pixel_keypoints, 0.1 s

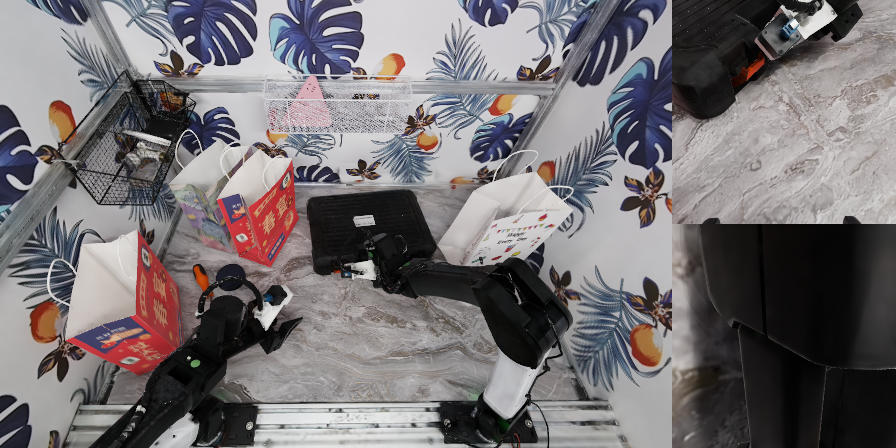R 121 114 893, -8 -4 100, -10 -99 -5, 28. L -107 207 710, 66 -16 73, 65 60 -46, 56. Camera 808, 2 -63 -78

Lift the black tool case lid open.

R552608458546601462545591466 L409664500465652498444612502
